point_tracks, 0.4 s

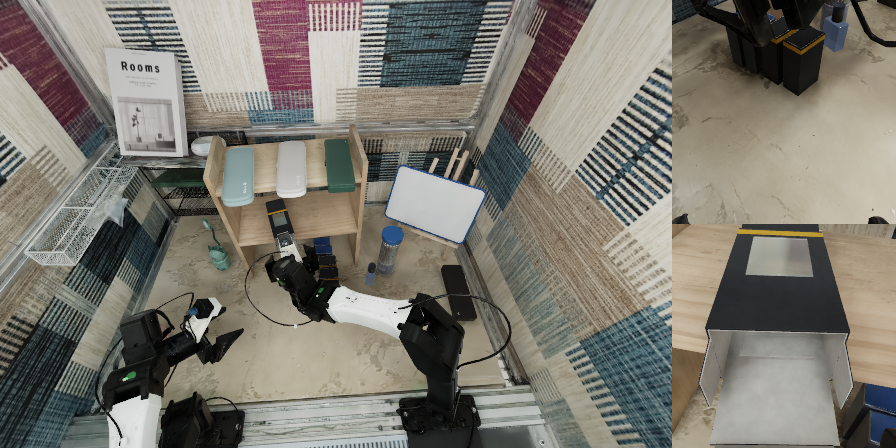R -136 85 819, -32 -47 82, 93 -30 19, 91. L -263 240 699, 64 -22 74, 71 54 -45, 74. Camera 900, 0 -64 -77
0: (297.5, 279.9, 0.721)
1: (269.9, 259.8, 0.809)
2: (307.3, 247.4, 0.830)
10: (178.3, 347.8, 0.610)
11: (240.0, 335.3, 0.678)
12: (219.3, 308.5, 0.720)

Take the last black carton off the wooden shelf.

0: (293.6, 265.4, 0.733)
1: (265.9, 245.8, 0.817)
2: (303.2, 234.4, 0.841)
10: (178.3, 347.8, 0.610)
11: (240.0, 335.3, 0.678)
12: (219.2, 308.4, 0.720)
